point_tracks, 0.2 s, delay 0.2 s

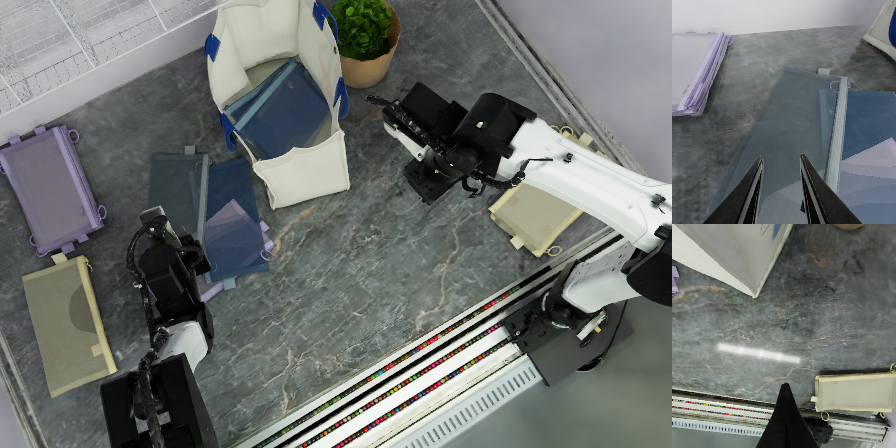R 142 -74 888, -12 12 99, 76 -63 16, 0. L -295 24 1015, -31 -58 76, 93 -35 12, 38. Camera 1010, 0 -26 -97
0: (450.5, 159.1, 0.769)
1: (421.7, 180.7, 0.886)
2: (431.0, 172.8, 0.889)
10: (178.9, 280.5, 0.925)
11: (187.7, 231.5, 1.019)
12: (156.8, 242.7, 1.012)

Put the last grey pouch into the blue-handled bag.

0: (450.5, 159.0, 0.769)
1: (421.7, 180.6, 0.886)
2: (431.0, 172.7, 0.889)
10: (187.5, 299.6, 0.912)
11: (200.7, 251.7, 1.012)
12: (169.2, 261.9, 1.007)
